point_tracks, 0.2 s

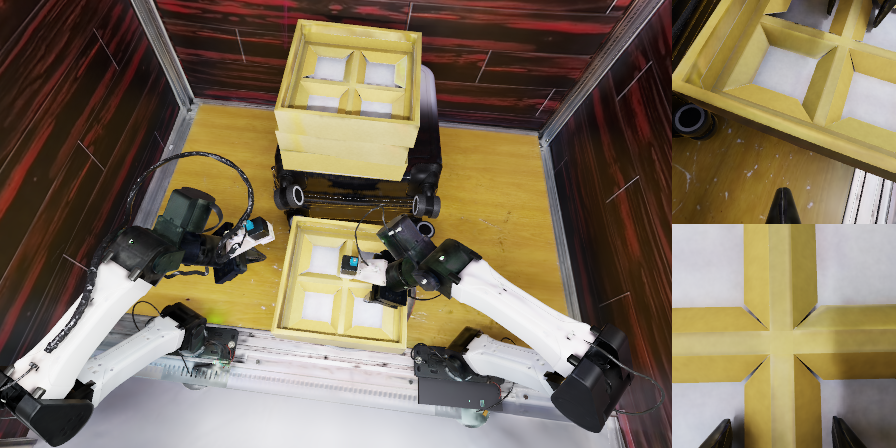R 73 134 805, -49 34 80, 14 -88 45, 57. L -155 68 757, 67 17 72, 26 86 -44, 0. Camera 914, 1 -46 -89
0: (405.6, 273.5, 0.709)
1: (368.2, 303.7, 0.788)
2: (371.8, 269.5, 0.823)
10: (205.0, 250.3, 0.670)
11: (260.4, 262.0, 0.752)
12: (258.8, 253.1, 0.761)

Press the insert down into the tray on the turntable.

0: (402.6, 269.1, 0.692)
1: (365.7, 290.9, 0.780)
2: (367.6, 274.4, 0.797)
10: (205.0, 250.3, 0.670)
11: (260.5, 262.0, 0.752)
12: (258.8, 253.1, 0.761)
